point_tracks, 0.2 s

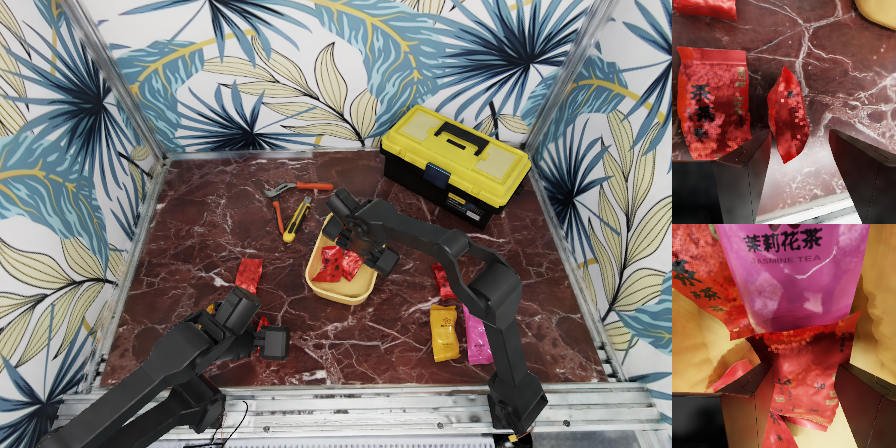R 53 72 952, -6 32 95, 82 55 -13, 34. L -163 247 807, 26 23 94, 97 -3 -26, 43. Camera 869, -2 -55 -83
0: (363.2, 239.1, 0.839)
1: (348.3, 246.5, 0.956)
2: (366.1, 258.5, 0.949)
10: (230.5, 343.2, 0.695)
11: (273.2, 340.2, 0.799)
12: (246.3, 338.8, 0.816)

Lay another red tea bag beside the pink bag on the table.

0: (368.7, 226.7, 0.823)
1: (358.4, 239.6, 0.938)
2: (365.2, 244.1, 0.935)
10: (227.6, 343.2, 0.683)
11: (271.0, 339.9, 0.788)
12: (243.8, 338.6, 0.804)
